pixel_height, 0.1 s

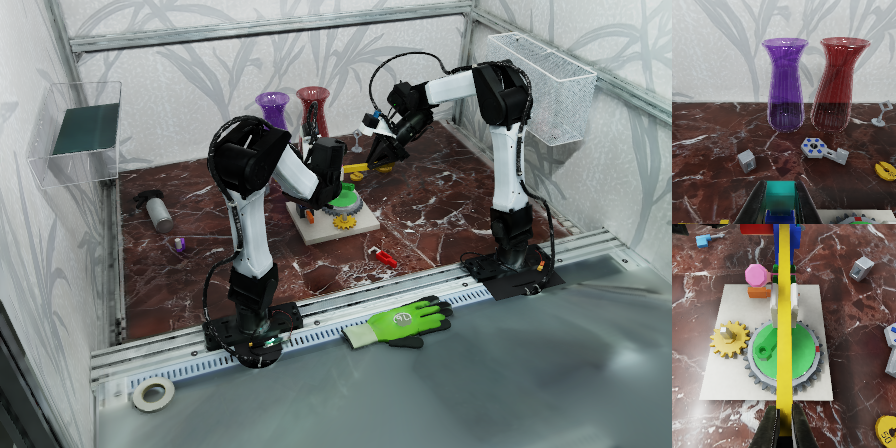R 89 731 1247, -72 65 -26, -35 -1 94, 10. L -82 683 1186, -35 16 92, 93 2 36, 19. Camera 861, 0 60 80, 100 0 0

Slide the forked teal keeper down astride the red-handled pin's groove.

R371163129500500500490 L303160176499501501481
